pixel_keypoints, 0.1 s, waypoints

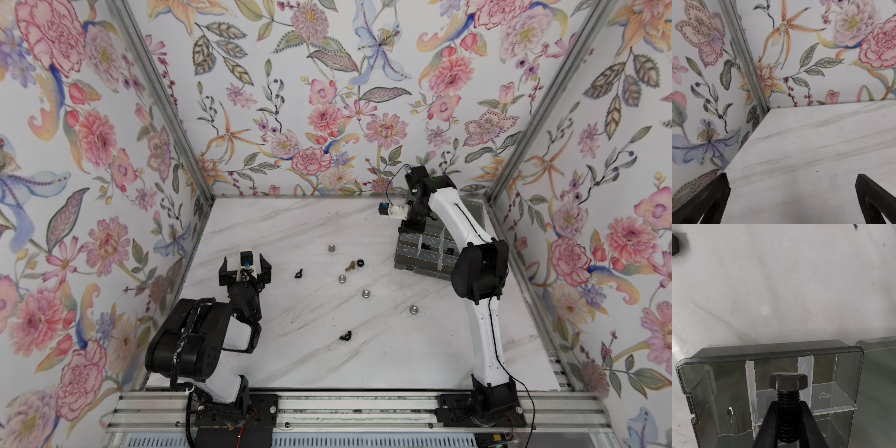R 236 16 996, -9 47 88, 28 -84 47, 15. L -271 105 886, -29 -70 65, 94 -6 35, 95. Camera 890, 0 -64 -77

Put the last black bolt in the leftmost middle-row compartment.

R587492529575521531576513524 L412605500428550500388556500
